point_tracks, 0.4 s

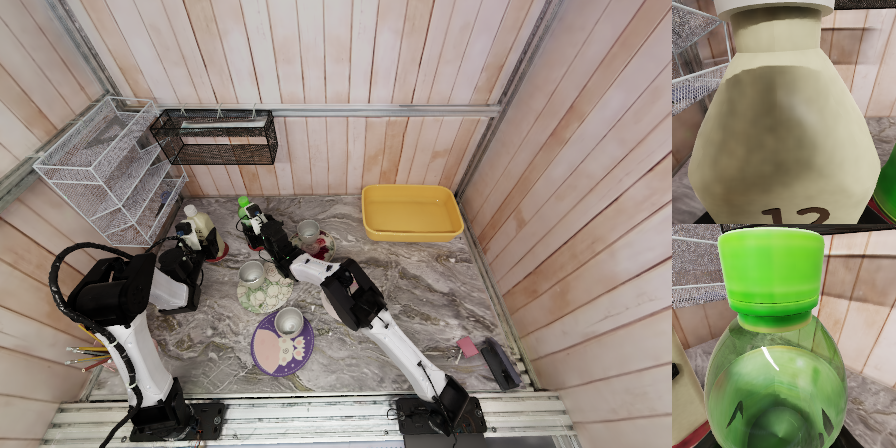R -280 -13 896, -65 -53 55, 76 -51 40, 57. L -424 24 872, -3 -74 68, 100 -3 2, 57. Camera 801, 0 -64 -77
0: (270.1, 240.7, 0.830)
1: (241.2, 226.2, 0.880)
2: (261.7, 214.5, 0.911)
10: (192.5, 262.4, 0.791)
11: (216.8, 231.2, 0.872)
12: (192.7, 231.8, 0.871)

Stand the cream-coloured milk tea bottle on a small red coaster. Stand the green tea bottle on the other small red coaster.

0: (270.2, 240.1, 0.832)
1: (246.6, 222.2, 0.889)
2: (256.4, 216.7, 0.904)
10: (192.3, 262.0, 0.792)
11: (210.4, 231.0, 0.873)
12: (199.0, 231.3, 0.873)
